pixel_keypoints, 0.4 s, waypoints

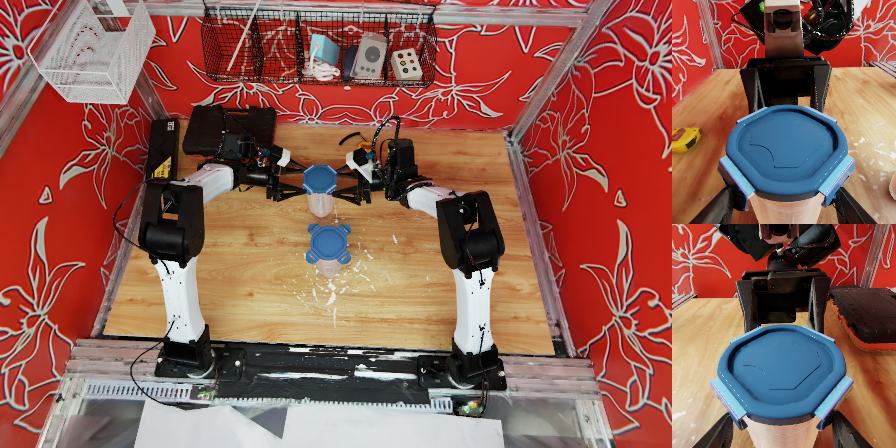R 3 -107 953, -99 5 16, 4 -87 50, 64. L -88 -114 947, 98 10 15, -2 89 -46, 63. Camera 908, 1 -48 -88

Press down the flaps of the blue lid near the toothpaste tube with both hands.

R540435499494459501495423496 L426431506472457507473422504
